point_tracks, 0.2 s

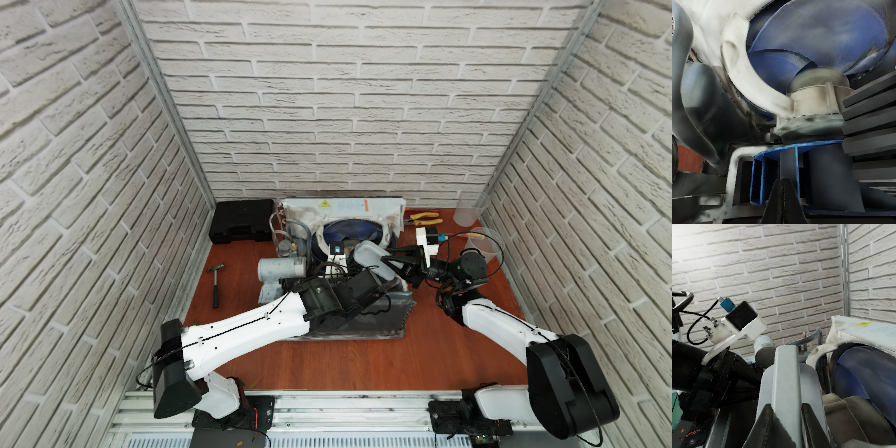R 126 80 676, -96 -27 2, 19 -61 77, 16. L -2 136 702, -3 -21 98, 100 1 4, 0. Camera 861, 2 -66 -75
0: (433.7, 269.5, 0.673)
1: (386.5, 261.4, 0.661)
2: (387.1, 251.1, 0.690)
10: (336.9, 298.9, 0.585)
11: (339.1, 276.6, 0.703)
12: (331.3, 276.6, 0.702)

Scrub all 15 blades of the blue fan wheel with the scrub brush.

0: (441.5, 276.4, 0.676)
1: (394.1, 266.2, 0.675)
2: (394.4, 260.7, 0.691)
10: (338.5, 300.0, 0.588)
11: (341.3, 278.5, 0.706)
12: (333.5, 278.4, 0.705)
